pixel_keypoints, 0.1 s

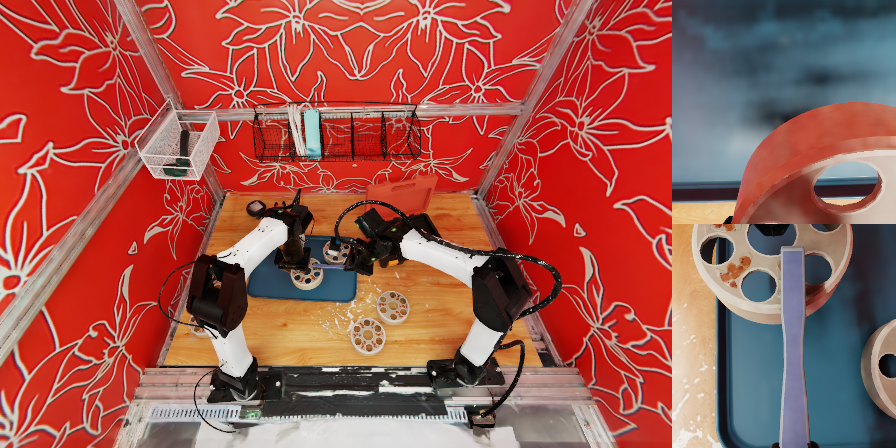R 36 133 844, -56 46 69, 12 -77 62, 12. L -126 148 872, 3 63 77, 99 6 -9, 41. Camera 865, -2 -64 -77

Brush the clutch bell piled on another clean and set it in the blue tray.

R536542499511569502512561493 L455537502467568503455567501
